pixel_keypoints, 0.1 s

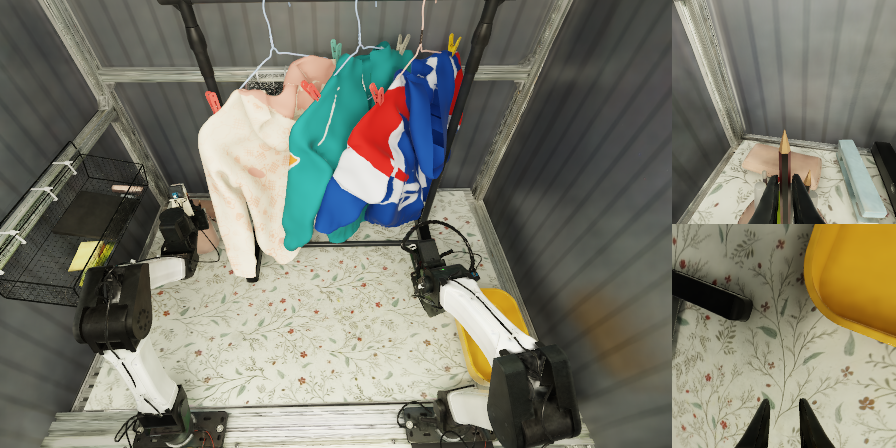R 249 188 866, 24 30 92, 36 86 -37, 22. L -430 -58 967, -26 -64 72, 96 -17 20, 8. Camera 889, -1 -64 -77

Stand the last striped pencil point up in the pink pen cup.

R596599500590594502599620498 L353518514358478514352480516
